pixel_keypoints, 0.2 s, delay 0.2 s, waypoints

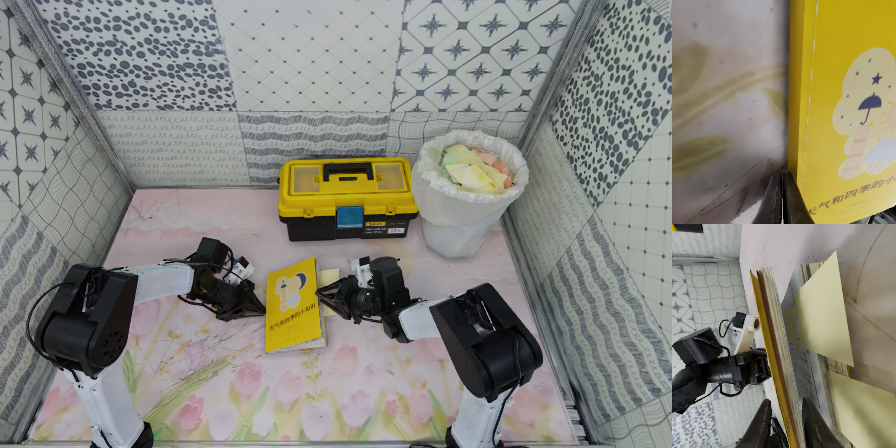R -29 165 909, -85 -1 53, 36 71 61, 22. L -182 210 952, 63 46 62, 77 -45 -46, 0. Camera 884, 0 -63 -78

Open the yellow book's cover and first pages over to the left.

R531613494481599494487612490 L385606501428629500422634500
